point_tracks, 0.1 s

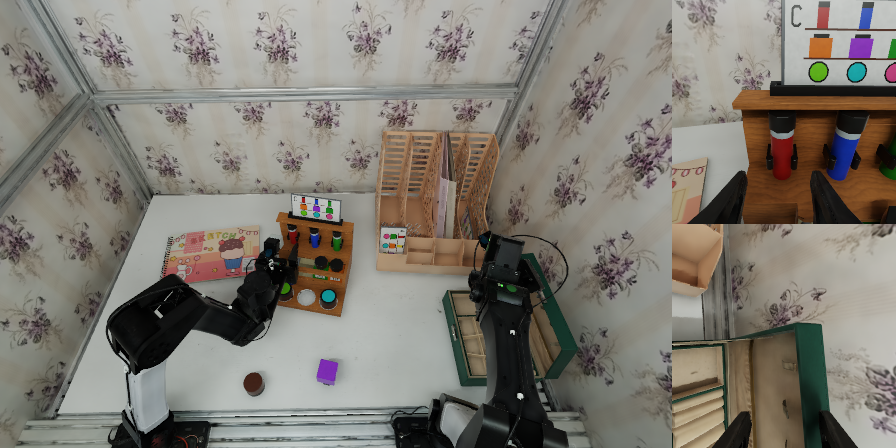R 416 125 761, 72 5 69, 62 -48 -62, 45. L -131 58 905, 21 -75 63, 98 15 -14, 46. Camera 873, 0 -65 -76
0: (502.5, 284.3, 0.679)
1: (509.8, 285.8, 0.782)
2: (538.1, 274.7, 0.741)
10: (271.4, 285.3, 0.829)
11: (298.2, 248.2, 0.900)
12: (274.3, 244.2, 0.909)

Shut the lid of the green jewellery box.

0: (474.7, 293.0, 0.707)
1: (487.8, 289.3, 0.808)
2: (513.1, 279.5, 0.764)
10: (271.4, 285.3, 0.829)
11: (298.3, 248.1, 0.900)
12: (274.3, 244.1, 0.909)
